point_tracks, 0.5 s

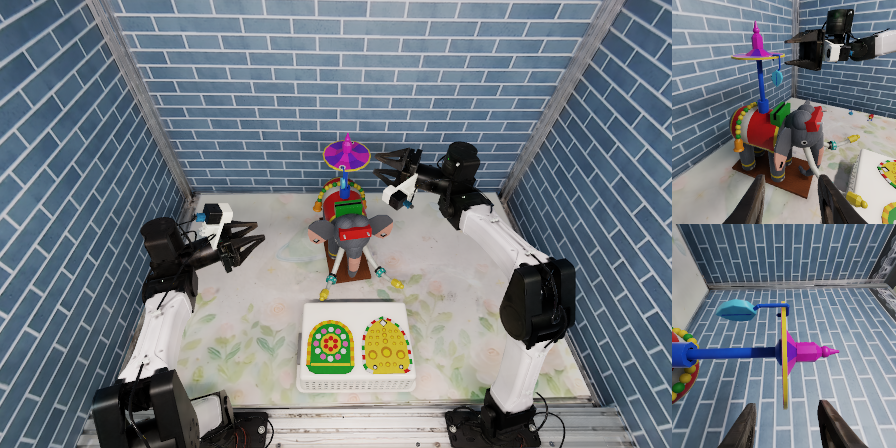R 106 -143 800, -92 -31 24, 2 -64 -77, 43. L -179 19 732, 85 -36 39, 52 66 -53, 39. Camera 882, 1 -64 -77
0: (428.8, 178.5, 0.771)
1: (378.3, 174.6, 0.824)
2: (381.4, 154.1, 0.776)
10: (200.6, 254.0, 0.686)
11: (260.6, 242.0, 0.717)
12: (250.2, 223.9, 0.748)

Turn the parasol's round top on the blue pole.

0: (428.5, 178.6, 0.773)
1: (378.2, 174.6, 0.827)
2: (381.3, 154.1, 0.778)
10: (200.9, 255.8, 0.686)
11: (261.3, 245.0, 0.715)
12: (251.4, 226.5, 0.747)
